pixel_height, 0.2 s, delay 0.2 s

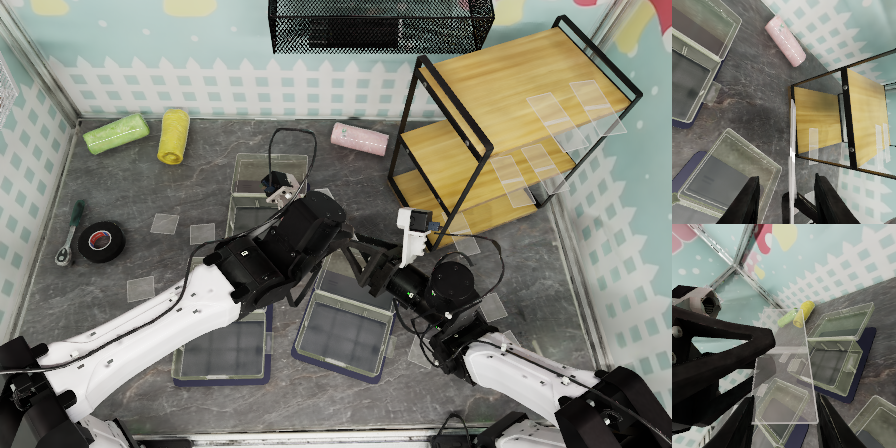R 59 667 323, -75 7 65, 51 69 51, 43. L 20 644 351, 35 62 70, 71 -66 24, 40. Camera 863, 4 88 47, 100 -4 0

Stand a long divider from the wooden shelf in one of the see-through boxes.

R354244196500500500457 L333219222502499499499
